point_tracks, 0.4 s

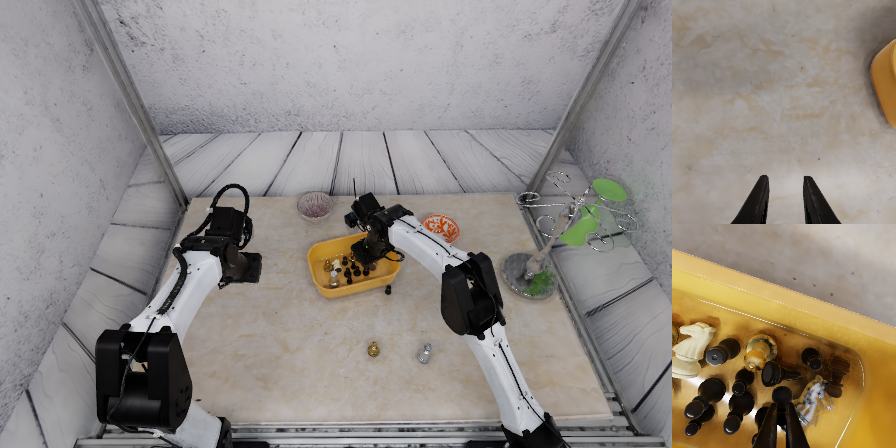R 85 97 1033, -14 43 89, 83 -44 34, 8. L -214 118 885, 4 28 96, 100 5 -5, 24. Camera 887, -1 -66 -76
0: (376.2, 242.0, 0.926)
1: (362.0, 260.6, 1.028)
2: (370.1, 255.8, 1.038)
10: (232.2, 263.9, 0.770)
11: (256.3, 273.1, 0.884)
12: (238.6, 272.1, 0.887)

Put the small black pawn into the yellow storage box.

0: (377.1, 239.8, 0.928)
1: (362.3, 257.0, 1.032)
2: (368.0, 253.7, 1.039)
10: (232.1, 263.9, 0.770)
11: (256.4, 273.1, 0.884)
12: (238.5, 272.0, 0.887)
